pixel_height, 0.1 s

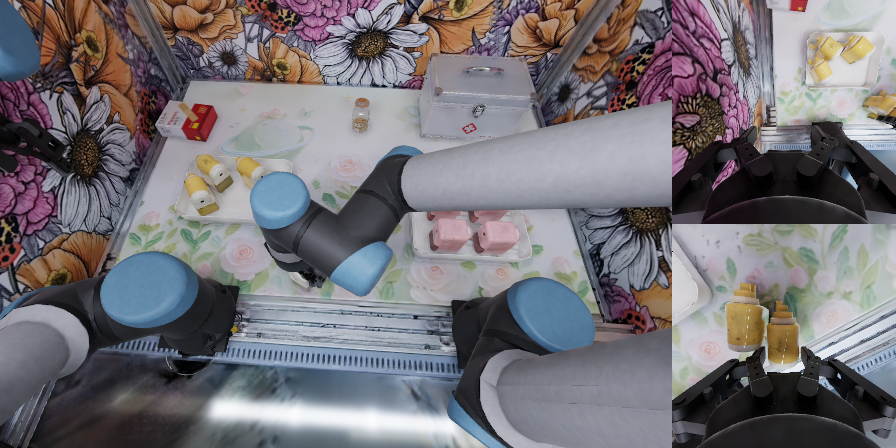R -71 622 214, 0 100 0, 83 0 -55, 56. L -474 399 312, 0 100 0, 100 0 -7, 85. Camera 689, 0 88 47, 100 0 0

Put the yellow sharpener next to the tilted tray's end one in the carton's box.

R300272073500500500459 L038168290500500500501
